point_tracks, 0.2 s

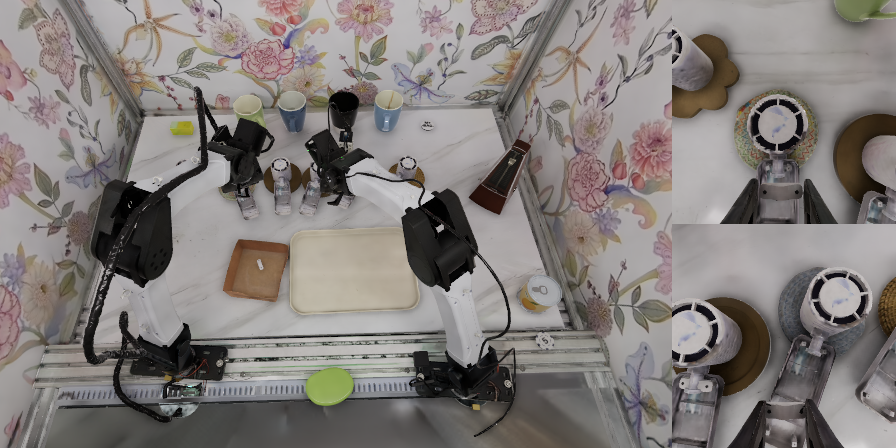R 21 -106 985, 8 -5 100, 99 9 -8, 27. L -248 -120 978, -25 -3 97, 90 -37 22, 27. Camera 878, 0 -50 -87
0: (341.1, 179.6, 0.866)
1: (335.0, 182.0, 0.987)
2: (353.4, 183.5, 0.983)
10: (239.2, 172.1, 0.862)
11: (247.6, 173.8, 0.984)
12: (229.8, 180.2, 0.973)

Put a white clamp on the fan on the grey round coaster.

0: (342.2, 165.7, 0.865)
1: (348.1, 169.4, 0.984)
2: (355.5, 171.6, 0.980)
10: (239.7, 176.1, 0.873)
11: (242.7, 179.6, 0.991)
12: (235.3, 182.2, 0.987)
